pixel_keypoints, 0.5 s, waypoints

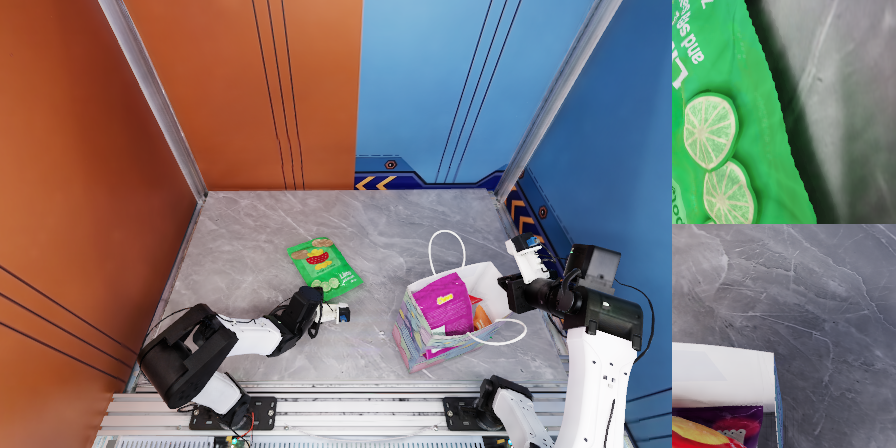R 371 128 694, -19 -4 98, 96 -21 17, 2. L -51 216 925, 29 -18 94, -4 98 20, 51. Camera 879, -1 -64 -77

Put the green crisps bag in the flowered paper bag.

R714608500664587500671586499 L472626514487614510488586513
